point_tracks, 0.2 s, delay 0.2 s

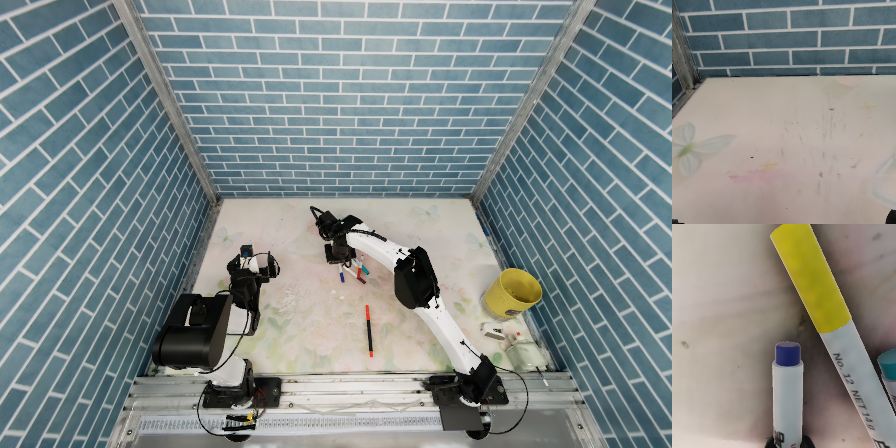R 10 133 1012, -5 48 88, 98 -13 13, 10. L -266 105 899, -14 -63 77, 99 -6 13, 90. Camera 877, 1 -64 -77
0: (340.9, 247.1, 0.907)
1: (334.7, 260.9, 1.010)
2: (342.7, 259.7, 1.014)
10: (250.6, 285.6, 0.807)
11: (271.4, 255.0, 0.906)
12: (236.8, 257.4, 0.892)

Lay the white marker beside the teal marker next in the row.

0: (343.9, 249.1, 0.836)
1: (338.5, 265.0, 0.938)
2: (343.8, 262.7, 0.943)
